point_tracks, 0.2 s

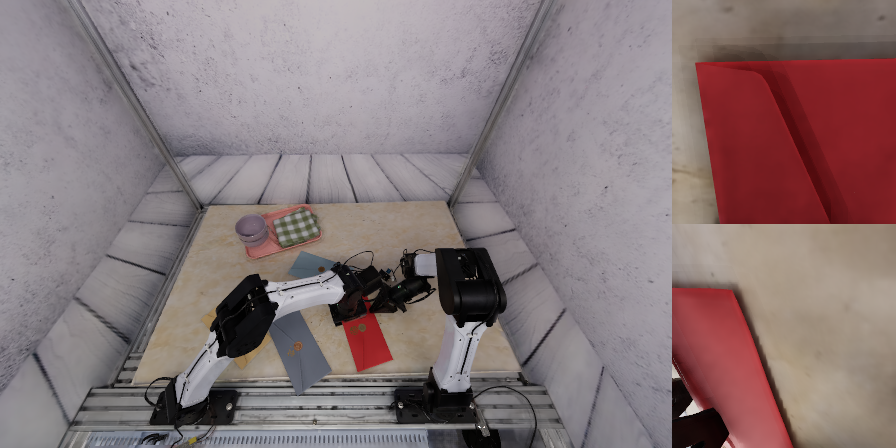R 122 279 802, -72 59 36, 69 55 48, 0. L 38 299 784, 6 64 76, 96 -26 15, 45. Camera 802, -1 -66 -75
0: (403.6, 291.2, 0.759)
1: (371.5, 308.1, 0.797)
2: (375.3, 310.5, 0.807)
10: (347.2, 302.3, 0.693)
11: (357.5, 314.2, 0.789)
12: (338.4, 320.5, 0.780)

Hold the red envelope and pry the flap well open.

0: (403.3, 291.6, 0.763)
1: (372.2, 308.9, 0.803)
2: (376.1, 311.1, 0.813)
10: (339.5, 304.3, 0.687)
11: (356.8, 313.4, 0.780)
12: (339.2, 320.3, 0.780)
